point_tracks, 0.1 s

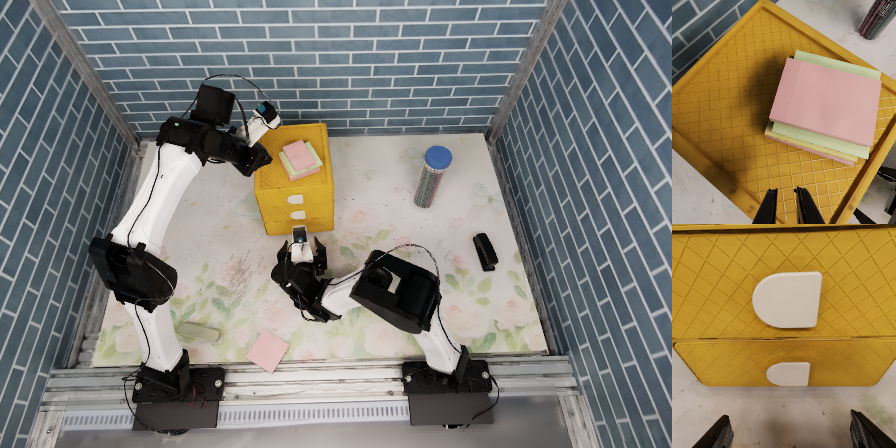R -91 52 1030, -13 -64 75, 99 -10 8, 71. L -163 -151 904, 46 3 89, 68 63 -38, 15. Camera 986, 0 -50 -87
0: (304.2, 278.4, 0.940)
1: (283.6, 245.7, 1.027)
2: (318.6, 242.1, 1.034)
10: (227.6, 147.6, 0.798)
11: (269.4, 162.4, 0.898)
12: (260.0, 153.8, 0.911)

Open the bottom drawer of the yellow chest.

0: (304.5, 278.9, 0.947)
1: (285.6, 245.9, 1.036)
2: (320.0, 242.4, 1.039)
10: (227.7, 147.4, 0.799)
11: (269.3, 162.1, 0.899)
12: (260.2, 153.7, 0.912)
